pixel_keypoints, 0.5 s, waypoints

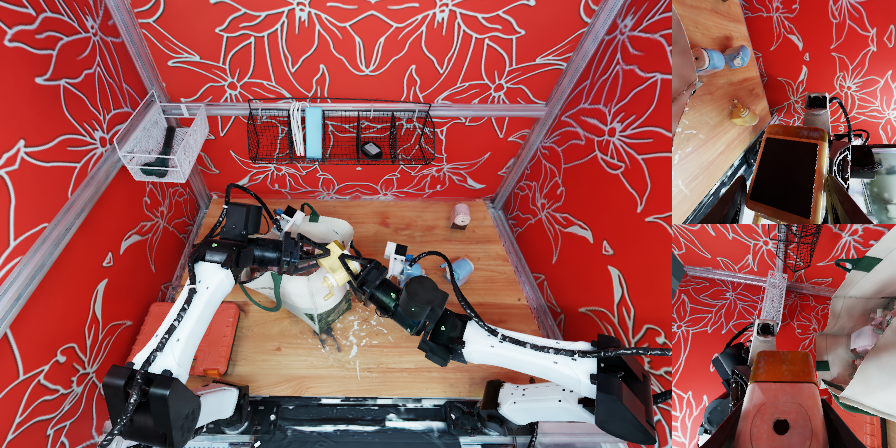R 20 87 669, -74 -54 41, 7 54 84, 48. L -33 74 678, 96 11 25, 28 -44 -85, 55. Camera 880, 0 -65 -76

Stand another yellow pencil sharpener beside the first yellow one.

R554609499508554527509561473 L430542496490537484480558509
